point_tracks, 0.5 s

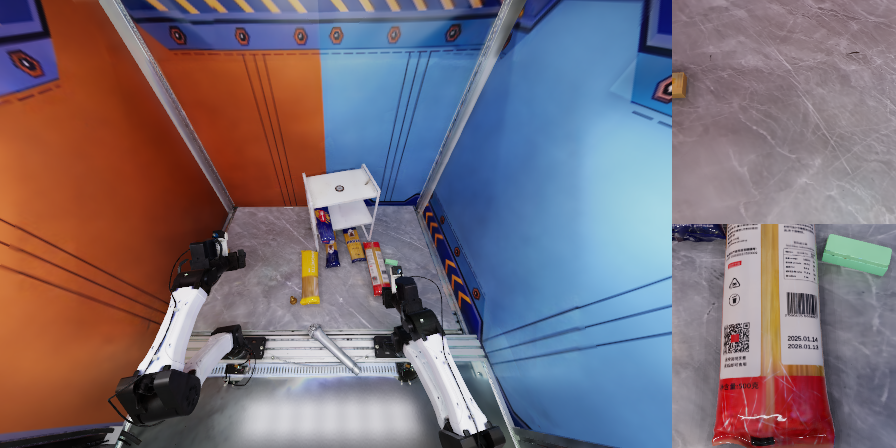R 221 258 790, -4 -7 100, 100 -8 3, 59. L -410 128 785, -10 -10 99, 99 -12 9, 87. Camera 890, -1 -65 -76
0: (402.7, 302.9, 0.670)
1: (381.7, 289.7, 0.789)
2: (401.3, 287.9, 0.791)
10: (217.4, 265.9, 0.666)
11: (246.2, 254.6, 0.790)
12: (218.1, 258.2, 0.780)

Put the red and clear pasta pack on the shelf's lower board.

0: (402.2, 303.9, 0.674)
1: (380.4, 290.8, 0.791)
2: (400.0, 288.7, 0.796)
10: (217.3, 265.8, 0.666)
11: (246.2, 254.5, 0.790)
12: (218.0, 258.2, 0.780)
